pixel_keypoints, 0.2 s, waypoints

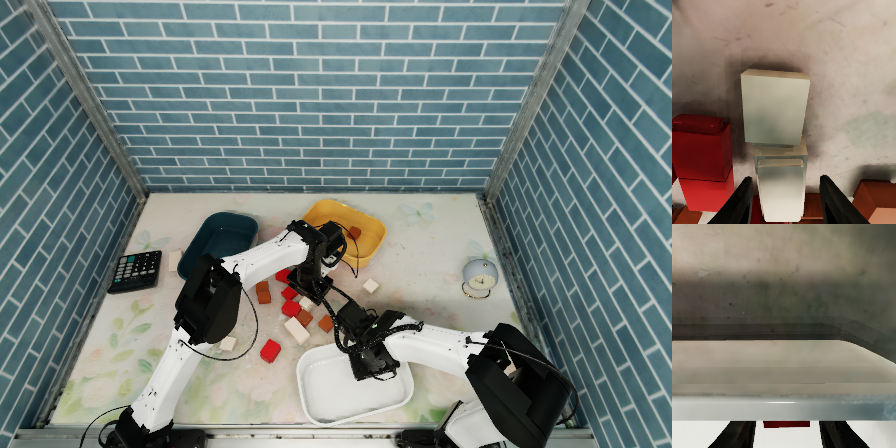R 78 332 867, -3 54 84, 97 -20 16, 44. L -65 192 977, -1 66 75, 81 45 -37, 49. Camera 901, 1 -64 -77

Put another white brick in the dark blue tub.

R539692501521717501544708499 L474574506487623505464601507
